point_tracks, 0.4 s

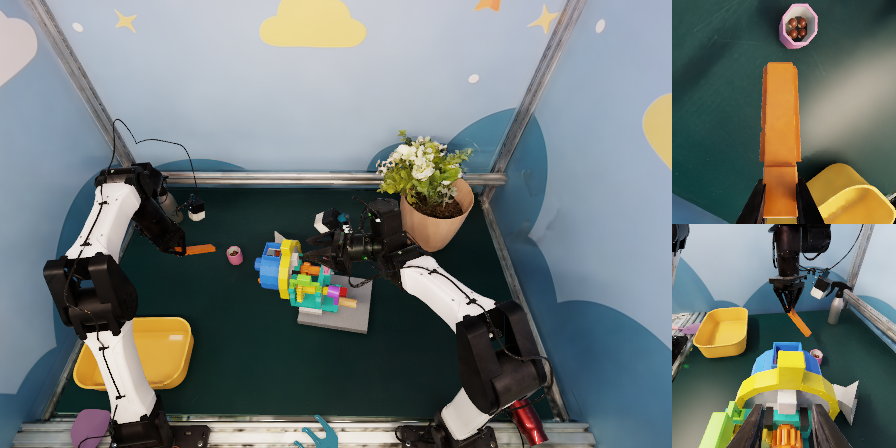R -54 55 797, -96 4 29, 15 -78 61, 37. L -400 64 910, 16 60 78, 75 44 -49, 21. Camera 898, 0 -63 -77
0: (364.4, 247.6, 0.763)
1: (309.1, 259.5, 0.780)
2: (314.0, 238.5, 0.815)
10: (152.2, 220.5, 0.816)
11: (183.1, 253.2, 0.900)
12: (174.4, 245.5, 0.920)

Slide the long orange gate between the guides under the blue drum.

0: (364.4, 247.6, 0.763)
1: (309.1, 259.4, 0.780)
2: (314.0, 238.5, 0.815)
10: (156.9, 225.5, 0.828)
11: (191.1, 256.8, 0.905)
12: (189.8, 252.2, 0.919)
